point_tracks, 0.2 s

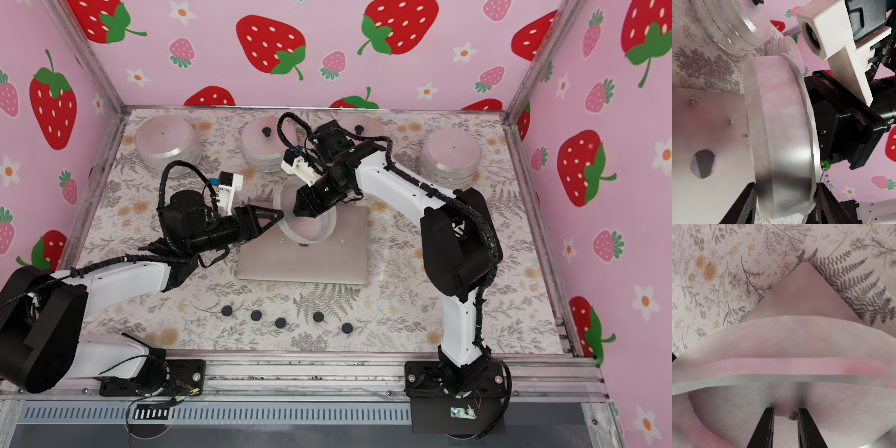R -78 -31 906, -60 38 71, 58 -41 71, 18. L -129 -14 852, 85 -26 47, 43 -20 -88, 41. Camera 891, 2 -50 -87
0: (332.9, 185.8, 0.821)
1: (295.4, 213.1, 0.892)
2: (306.3, 206.6, 0.919)
10: (217.6, 233.1, 0.796)
11: (278.4, 214.3, 0.825)
12: (269.8, 220.5, 0.879)

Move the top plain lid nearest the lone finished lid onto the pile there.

0: (334.7, 186.4, 0.821)
1: (296.6, 212.8, 0.893)
2: (308.0, 206.1, 0.921)
10: (217.5, 232.3, 0.793)
11: (277.6, 213.7, 0.826)
12: (271.0, 218.8, 0.870)
